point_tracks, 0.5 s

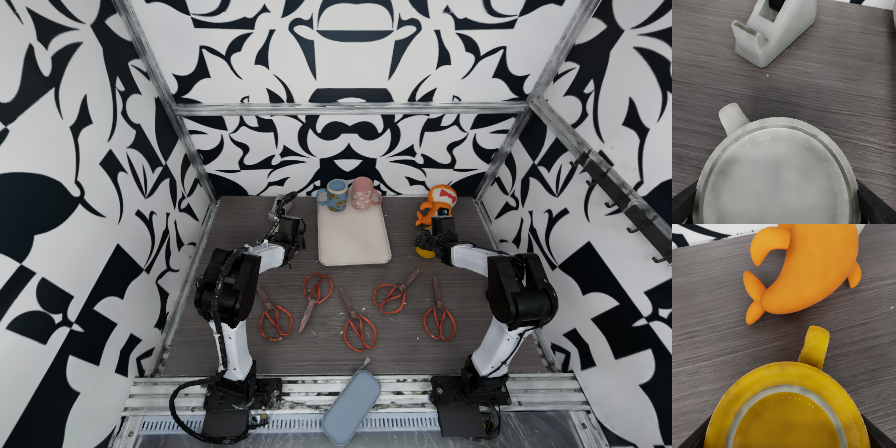R 345 51 1024, 13 -12 98, 98 17 -11, 80. L -181 55 1029, -16 -11 98, 98 -17 14, 83. Camera 901, 1 -63 -78
0: (439.0, 244.2, 0.906)
1: (417.5, 235.6, 1.030)
2: (445.8, 240.5, 1.018)
10: (285.8, 245.3, 0.912)
11: (300.2, 236.6, 1.037)
12: (271.8, 241.6, 1.022)

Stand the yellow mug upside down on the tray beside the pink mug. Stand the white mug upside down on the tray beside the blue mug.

0: (442.2, 235.9, 0.869)
1: (424.7, 230.6, 0.991)
2: (442.2, 233.0, 0.985)
10: (285.7, 237.8, 0.881)
11: (294.5, 231.9, 1.004)
12: (277.0, 234.7, 0.994)
